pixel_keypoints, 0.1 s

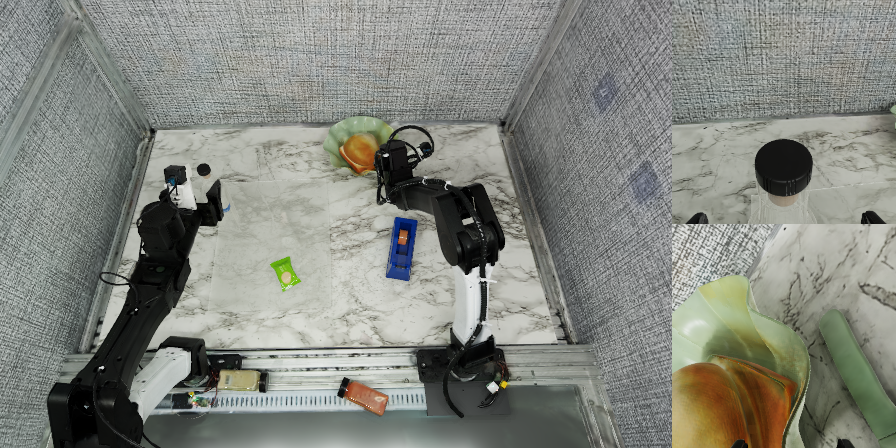R 156 -175 1134, 2 -44 90, 59 73 34, 39. L -295 -84 867, 7 -76 65, 100 5 -5, 69. Camera 965, -1 -50 -87

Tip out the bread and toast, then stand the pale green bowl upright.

R557427522548396521558416518 L340540474377478492336488497
